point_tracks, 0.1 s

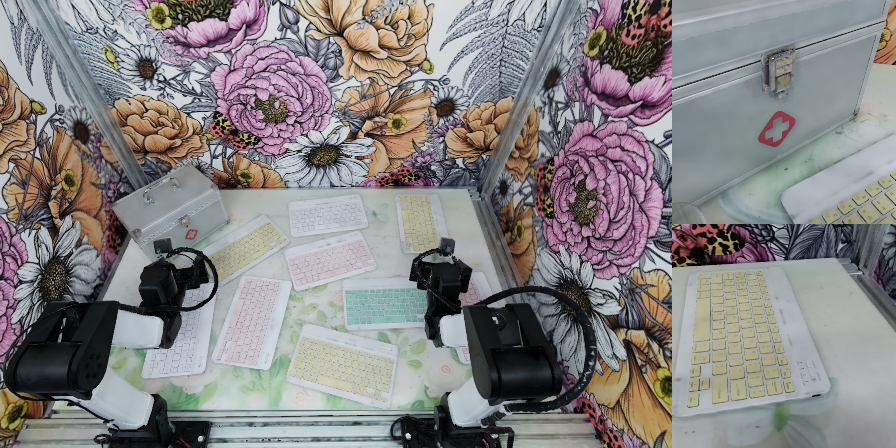R 268 96 933, 23 -50 83, 97 14 -18, 94. L -399 90 933, -17 -55 82, 98 -14 11, 94. Camera 877, 0 -65 -76
0: (440.0, 291.2, 0.833)
1: (417.2, 257.4, 0.943)
2: (462.1, 264.4, 0.923)
10: (172.4, 291.2, 0.835)
11: (204.4, 255.6, 0.939)
12: (159.3, 262.1, 0.927)

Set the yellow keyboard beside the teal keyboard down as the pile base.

0: (439.6, 292.9, 0.827)
1: (419.4, 260.5, 0.938)
2: (457.5, 266.4, 0.921)
10: (173.7, 292.5, 0.829)
11: (203.1, 258.0, 0.934)
12: (165.2, 263.2, 0.925)
